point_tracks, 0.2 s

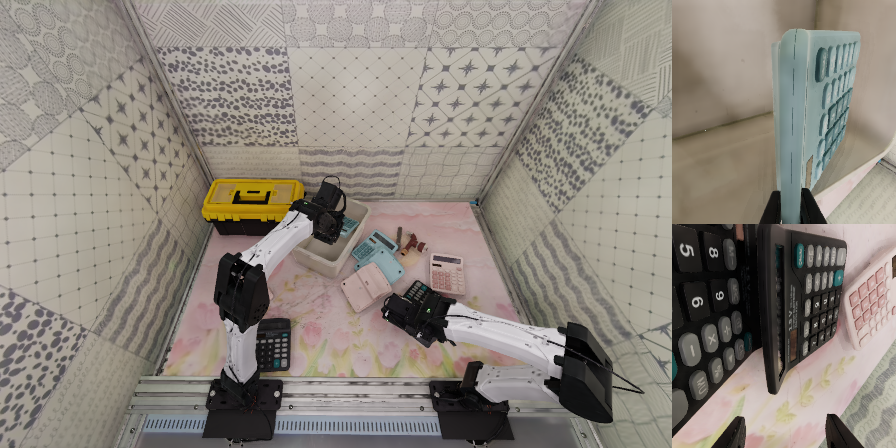R 270 278 783, 36 21 91, 54 -84 -3, 49. L 3 23 900, 29 20 94, 40 -91 7, 13. Camera 883, 0 -64 -77
0: (427.2, 326.0, 0.674)
1: (423.0, 330.3, 0.784)
2: (436.2, 310.4, 0.782)
10: (325.2, 223.6, 0.787)
11: (339.0, 226.4, 0.901)
12: (335.0, 235.4, 0.899)

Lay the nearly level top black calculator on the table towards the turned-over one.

0: (427.2, 325.8, 0.674)
1: (423.0, 330.0, 0.784)
2: (436.0, 310.6, 0.782)
10: (325.0, 223.8, 0.798)
11: (336.6, 227.6, 0.912)
12: (334.2, 233.0, 0.911)
